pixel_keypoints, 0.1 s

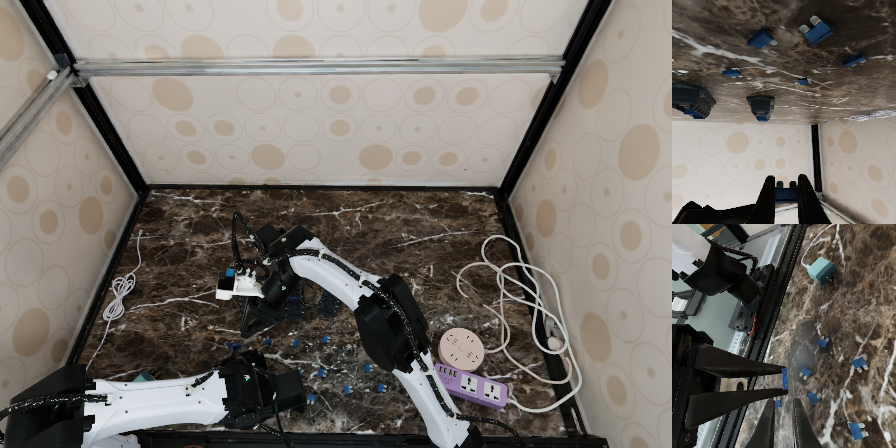R -187 221 819, -60 79 11, -26 -32 91, 13. L -203 272 821, -30 -20 93, -93 29 -24, 16. Camera 929, -1 -62 -79

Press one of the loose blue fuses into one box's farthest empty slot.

R441589491407663492406649491 L405743486396692490410684487
